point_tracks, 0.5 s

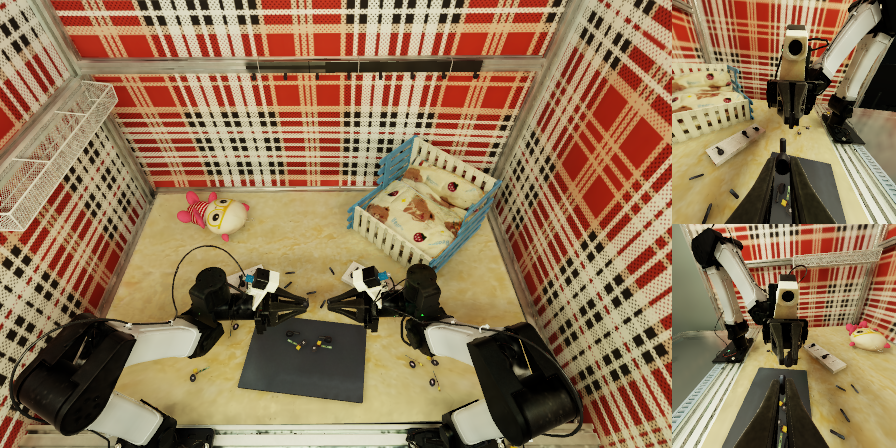R -3 170 752, -100 3 2, -1 -73 68, 5. L -78 175 769, 100 0 8, 6 71 -70, 14. Camera 885, 0 -64 -77
0: (391.6, 303.5, 0.750)
1: (334.4, 310.0, 0.744)
2: (334.4, 299.6, 0.761)
10: (242.8, 306.4, 0.759)
11: (299.5, 312.2, 0.757)
12: (299.7, 298.7, 0.780)

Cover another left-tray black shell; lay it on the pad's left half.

0: (392.1, 299.8, 0.743)
1: (334.4, 305.0, 0.737)
2: (334.3, 296.4, 0.750)
10: (242.1, 303.7, 0.751)
11: (298.9, 310.0, 0.743)
12: (299.7, 297.6, 0.761)
